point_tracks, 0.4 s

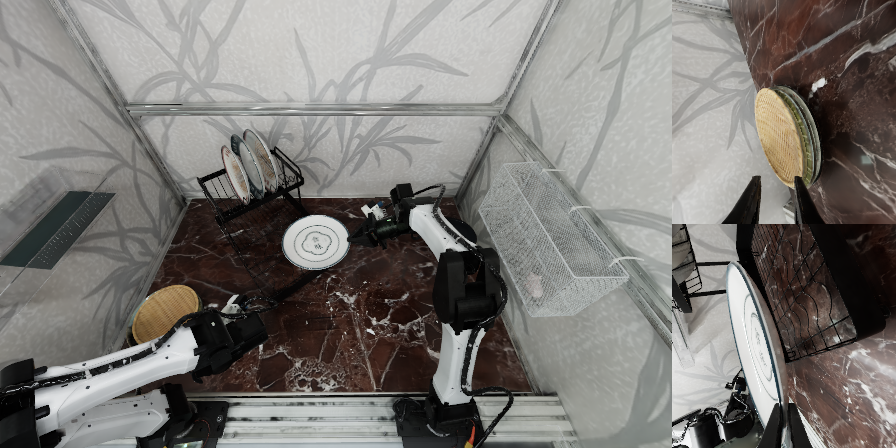R 46 45 777, -87 30 39, 49 59 64, 5. L -341 246 669, -60 -10 79, 44 79 43, 23. Camera 795, 0 -64 -77
0: (390.9, 227.3, 0.730)
1: (349.9, 236.9, 0.769)
2: (353.7, 241.6, 0.785)
10: (211.5, 343.0, 0.573)
11: (206.1, 326.8, 0.678)
12: (195.0, 316.0, 0.660)

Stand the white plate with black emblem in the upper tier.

0: (390.9, 227.3, 0.730)
1: (350.3, 237.4, 0.770)
2: (353.4, 241.2, 0.783)
10: (225.2, 339.8, 0.566)
11: (228.2, 321.9, 0.683)
12: (217.5, 302.1, 0.661)
